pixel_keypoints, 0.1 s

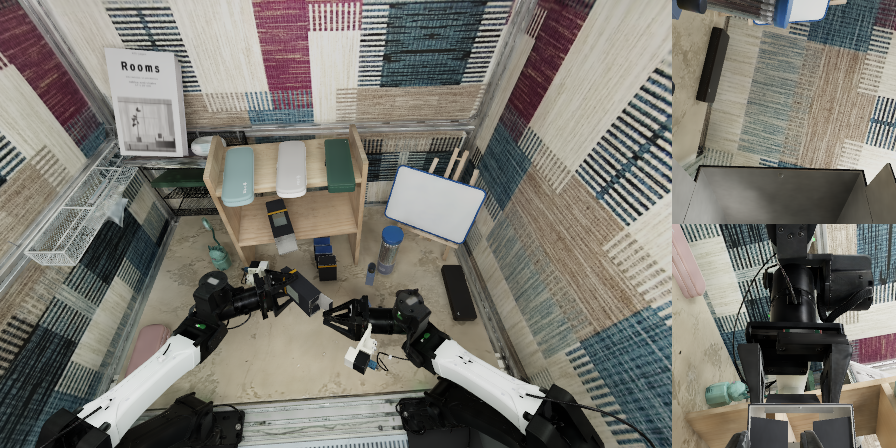R -16 219 655, -100 -3 4, 0 -78 -62, 23. L -107 156 710, 91 -22 34, 3 -80 -60, 61. Camera 900, 0 -64 -77

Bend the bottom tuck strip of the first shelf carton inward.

R552653478498654469499642472 L409616500458580501459609495
